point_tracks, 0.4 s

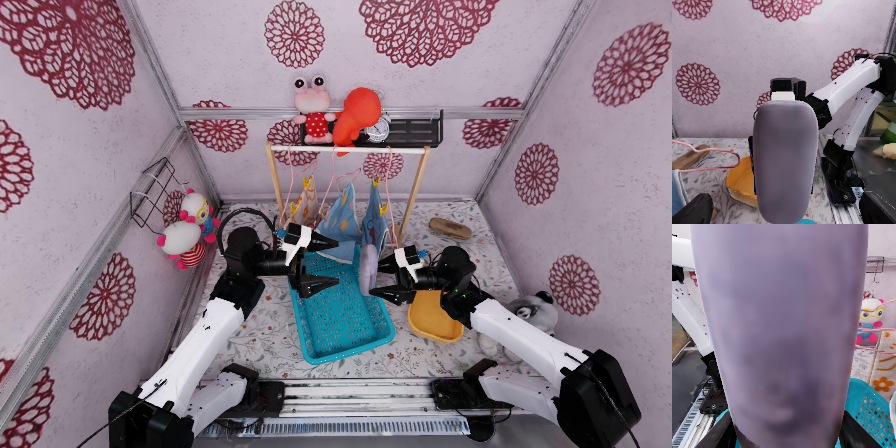R 91 133 666, -100 2 1, -1 -74 67, 62. L -7 82 604, 100 -2 -1, 1 75 -66, 93. Camera 896, 0 -64 -76
0: (424.0, 278.4, 0.665)
1: (375.4, 294.9, 0.639)
2: (372.2, 265.0, 0.694)
10: (277.6, 262.6, 0.605)
11: (332.7, 285.1, 0.567)
12: (332.7, 241.1, 0.641)

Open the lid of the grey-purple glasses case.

0: (424.8, 278.0, 0.661)
1: (375.9, 293.6, 0.636)
2: (372.8, 264.8, 0.687)
10: (277.5, 262.8, 0.605)
11: (332.6, 285.2, 0.567)
12: (332.6, 241.2, 0.641)
